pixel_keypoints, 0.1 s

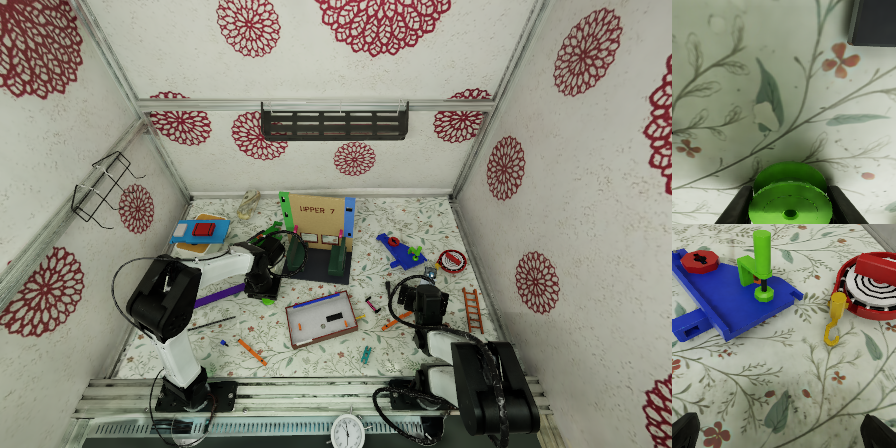R 274 210 907, 21 -28 94, 97 18 -16, 93. L -221 238 924, 1 64 77, 100 6 -6, 43. Camera 879, 0 -64 -77

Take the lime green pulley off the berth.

R588629500 L425581500445609499420607501
